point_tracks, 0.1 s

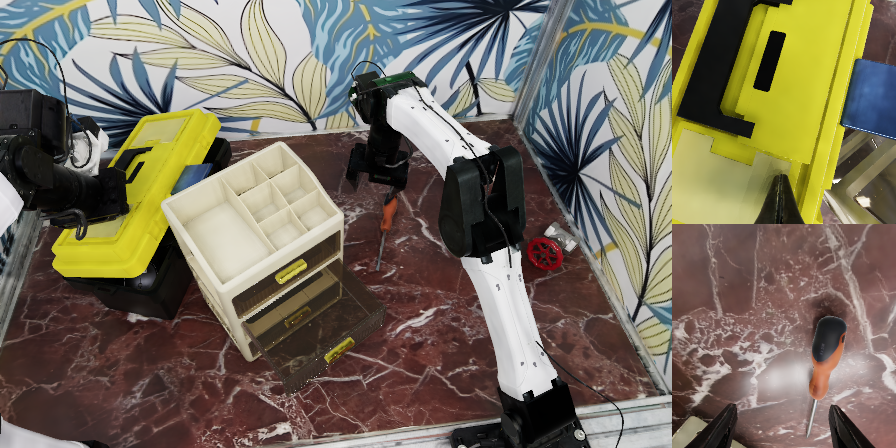R 75 -70 919, -7 55 83, 98 19 -4, 66. L -325 -25 702, 14 14 98, 98 -19 -11, 0. Camera 774, 0 -60 -80
0: (382.6, 147.6, 0.819)
1: (352.2, 185.1, 0.921)
2: (394.8, 193.0, 0.917)
10: (65.7, 191.3, 0.584)
11: (128.2, 206.6, 0.701)
12: (116.1, 209.1, 0.703)

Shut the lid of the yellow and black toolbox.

0: (382.6, 147.6, 0.819)
1: (352.1, 185.0, 0.921)
2: (394.9, 193.0, 0.917)
10: (83.3, 207.6, 0.599)
11: (142.0, 220.0, 0.715)
12: (130.1, 222.5, 0.718)
